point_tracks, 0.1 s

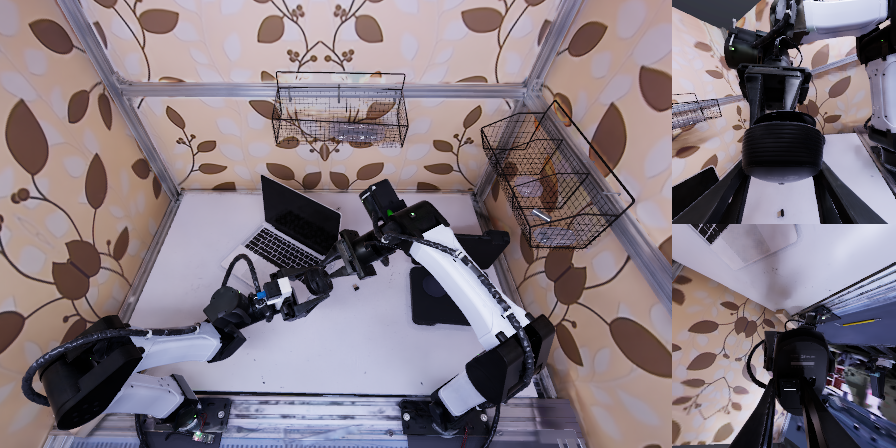R -20 98 678, -79 47 38, 38 88 -29, 22. L -38 126 694, 92 -38 -1, 36 87 -34, 57. Camera 888, -1 -63 -77
0: (374.5, 245.0, 0.632)
1: (322.7, 261.5, 0.684)
2: (330.3, 280.1, 0.672)
10: (266.7, 304.0, 0.695)
11: (324.6, 299.9, 0.681)
12: (312.5, 266.4, 0.706)

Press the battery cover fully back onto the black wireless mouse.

0: (372.4, 247.0, 0.642)
1: (321.9, 267.3, 0.689)
2: (328.9, 284.9, 0.670)
10: (269.1, 307.4, 0.692)
11: (323.4, 293.7, 0.680)
12: (318.2, 278.2, 0.697)
